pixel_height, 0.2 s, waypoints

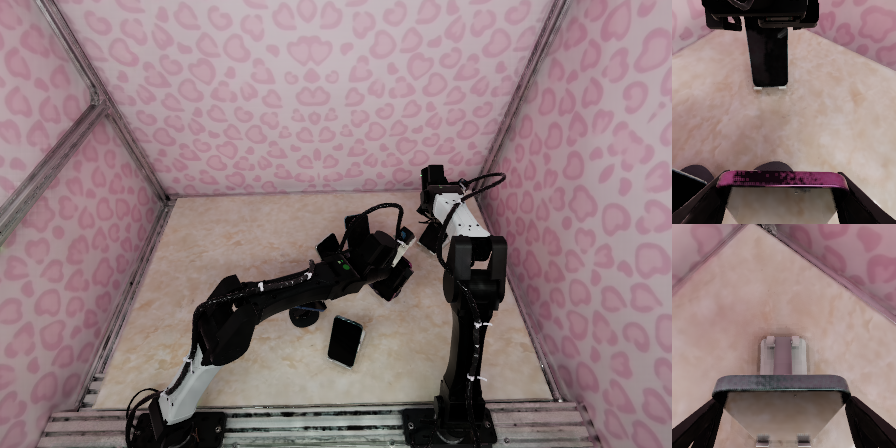R 319 774 653, 43 81 40, 67 1 -74, 90. L 154 745 476, 61 60 51, 64 1 -77, 72. Camera 882, -1 77 64, 100 2 0

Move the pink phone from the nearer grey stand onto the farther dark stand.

R444218121501500499501 L398265135500500502492
